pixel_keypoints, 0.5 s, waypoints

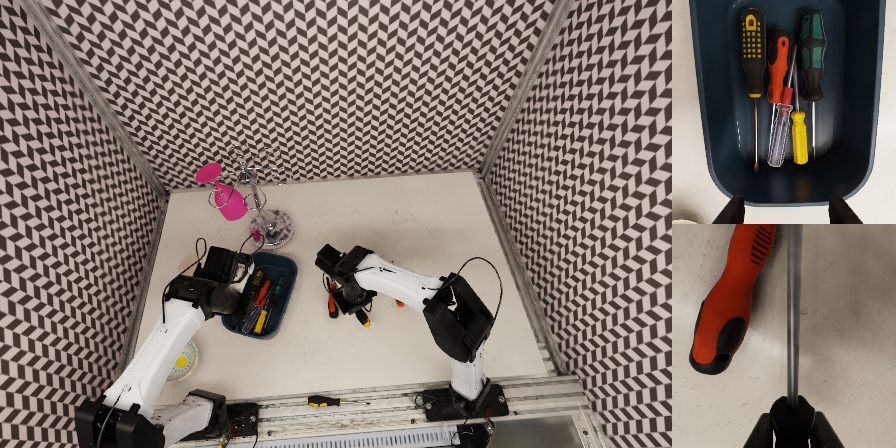R 51 221 965, 4 55 84, 86 -45 25, 19. L -235 202 890, 11 30 95, 96 21 -18, 49. Camera 993, -3 -55 -84

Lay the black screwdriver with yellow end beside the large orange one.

R518567547515595547521594537 L387612500420626499394614501
